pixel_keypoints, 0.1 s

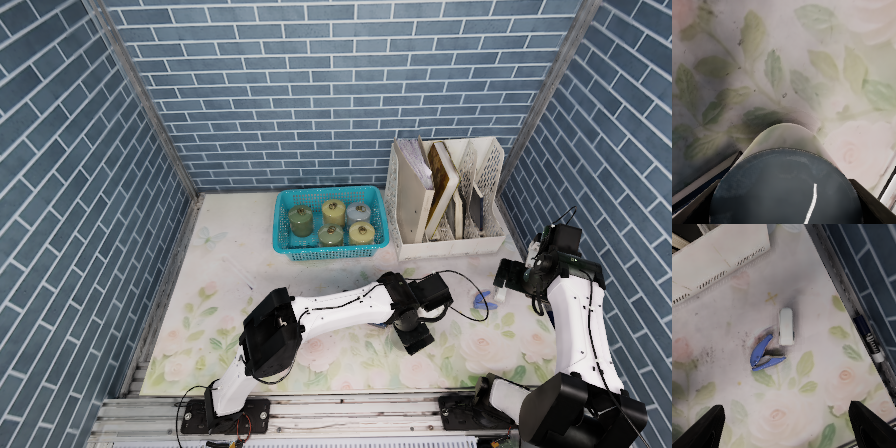R 452 151 781, 19 28 94, 91 31 -27, 90. L 185 261 805, 28 49 82, 39 73 -57, 81. Camera 883, -2 -63 -78

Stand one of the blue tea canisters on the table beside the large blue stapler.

R703583500 L570640521585682519568636511
